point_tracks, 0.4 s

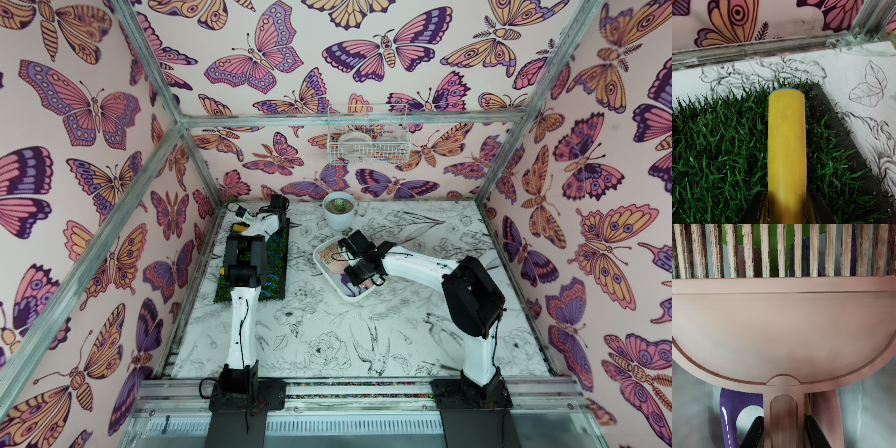R 64 171 944, -22 35 91, 81 -46 37, 19. L -336 26 1097, -74 16 66, 29 -81 52, 20. Camera 905, -1 -63 -77
0: (365.8, 267.2, 0.835)
1: (350.1, 277.6, 0.937)
2: (359.2, 271.4, 0.951)
10: (268.5, 225.9, 1.018)
11: (253.2, 226.4, 1.107)
12: (248.7, 234.8, 1.086)

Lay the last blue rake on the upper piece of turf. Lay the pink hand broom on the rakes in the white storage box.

0: (366.2, 266.8, 0.833)
1: (347.8, 278.9, 0.932)
2: (361.7, 269.6, 0.954)
10: (268.8, 225.8, 1.018)
11: (254.6, 224.1, 1.113)
12: (247.7, 236.8, 1.081)
